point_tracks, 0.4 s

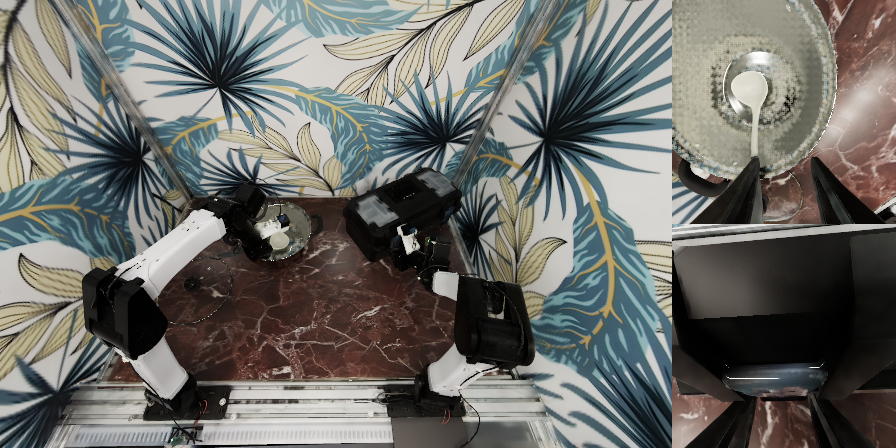R 202 81 849, -46 -29 84, 86 -38 35, 50. L -226 76 754, 10 43 90, 55 73 -41, 53. Camera 796, 1 -62 -78
0: (420.3, 262.0, 0.749)
1: (386.3, 251.6, 0.837)
2: (402.0, 243.3, 0.861)
10: (245.9, 233.3, 0.647)
11: (267.9, 258.0, 0.740)
12: (257.6, 239.7, 0.769)

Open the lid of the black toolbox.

0: (414.7, 272.8, 0.726)
1: (387.1, 256.8, 0.824)
2: (393.9, 253.8, 0.832)
10: (250.9, 240.7, 0.631)
11: (277.3, 260.0, 0.731)
12: (268.9, 235.5, 0.757)
